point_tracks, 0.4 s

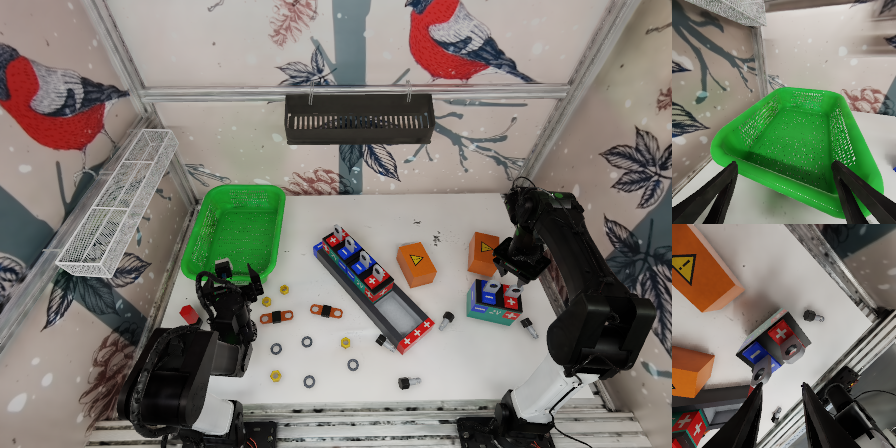R 426 130 810, 15 67 72, 61 51 -60, 36. L -275 127 874, -34 -64 69, 94 -25 23, 90. Camera 887, 0 -64 -77
0: (525.5, 247.0, 0.723)
1: (502.1, 271.2, 0.827)
2: (523.7, 285.3, 0.793)
10: (236.5, 310.9, 0.791)
11: (251.5, 267.1, 0.886)
12: (208.4, 279.0, 0.861)

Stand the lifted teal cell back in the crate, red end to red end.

0: (530.8, 245.7, 0.717)
1: (498.9, 270.1, 0.820)
2: (523.6, 279.0, 0.801)
10: (236.5, 310.9, 0.791)
11: (251.5, 267.0, 0.886)
12: (208.4, 279.0, 0.861)
